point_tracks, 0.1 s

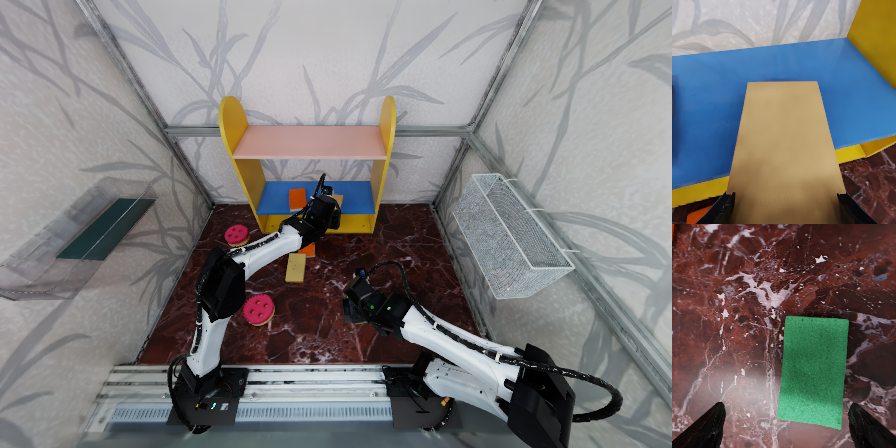R 76 262 704, -17 23 96, 98 -10 19, 87. L -22 -44 841, 20 -32 93, 98 14 -16, 53. Camera 799, 0 -64 -77
0: (371.4, 310.1, 0.589)
1: (343.5, 307.5, 0.694)
2: (374.9, 301.8, 0.714)
10: (322.4, 222.2, 0.729)
11: (339.6, 213.9, 0.835)
12: (321.3, 211.3, 0.847)

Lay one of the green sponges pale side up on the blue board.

0: (374.1, 309.3, 0.589)
1: (349.6, 304.5, 0.703)
2: (382.2, 301.0, 0.710)
10: (321.0, 216.5, 0.751)
11: (334.7, 207.0, 0.857)
12: (320.4, 205.4, 0.864)
